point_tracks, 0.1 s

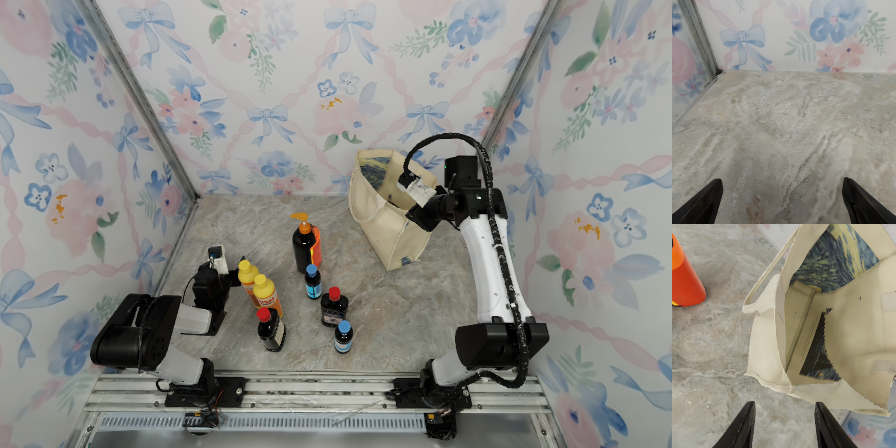R 214 -37 757, -28 0 96, 69 -70 21, 41. L -355 121 924, -10 -56 82, 100 -6 8, 92. Camera 889, 1 -63 -78
0: (444.4, 207.5, 0.641)
1: (408.2, 218.0, 0.750)
2: (422.4, 202.6, 0.763)
10: (219.6, 288.0, 0.825)
11: (245.8, 259.6, 0.928)
12: (211.0, 261.9, 0.919)

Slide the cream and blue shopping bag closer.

0: (441.7, 203.7, 0.647)
1: (404.5, 218.8, 0.749)
2: (416.1, 202.7, 0.767)
